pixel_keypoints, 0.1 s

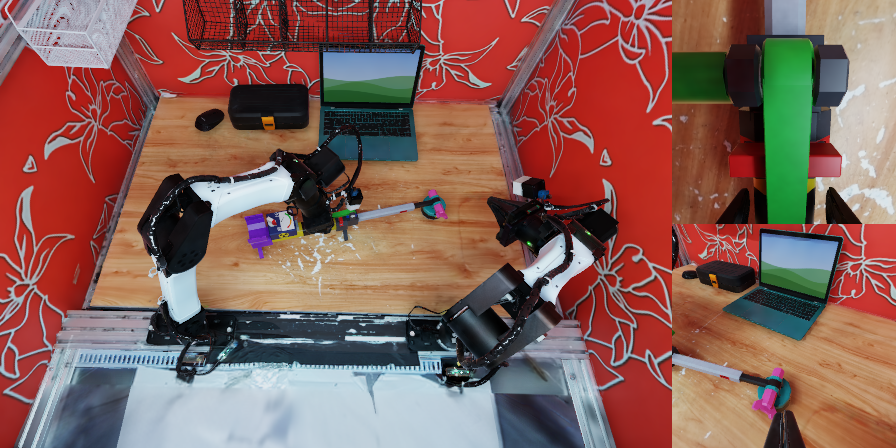R 344 -47 778, -48 -61 63, 87 -44 23, 0. L -30 -4 909, 24 40 89, 22 86 -45, 48. Camera 869, 1 -46 -89

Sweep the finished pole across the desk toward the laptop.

R702520500653471500659465500 L475468509493517507486480509
